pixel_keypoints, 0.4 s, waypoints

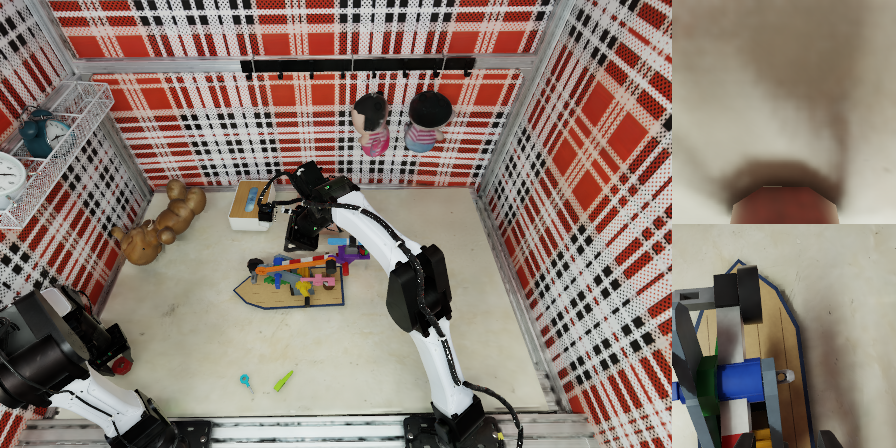R -114 47 873, -55 47 69, 6 -80 60, 29. L -511 334 842, 15 74 66, 73 -53 43, 40. Camera 879, -1 -64 -77

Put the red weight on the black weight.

R479494500453543497455515502 L247661467284698461275707481
